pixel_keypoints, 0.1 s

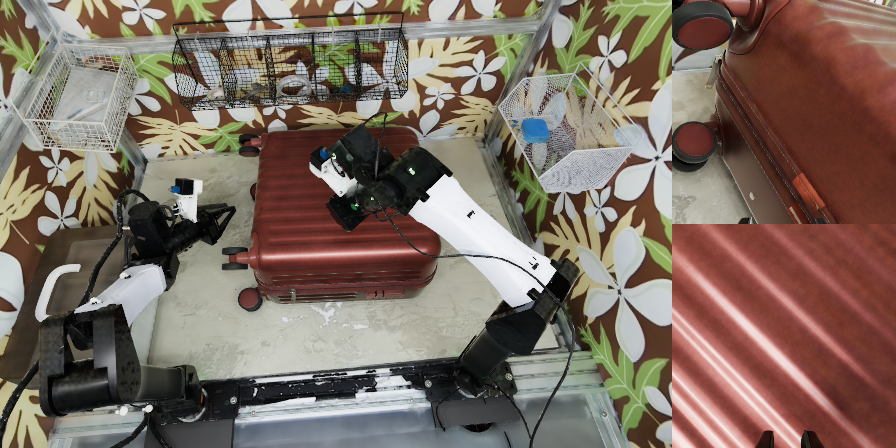R 7 -27 718, -37 16 92, 70 -60 38, 12. L -257 -34 851, 61 -49 62, 78 25 -57, 25. Camera 888, -2 -53 -85

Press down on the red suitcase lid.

R535475549512510546521498542 L352517550404488529395473518
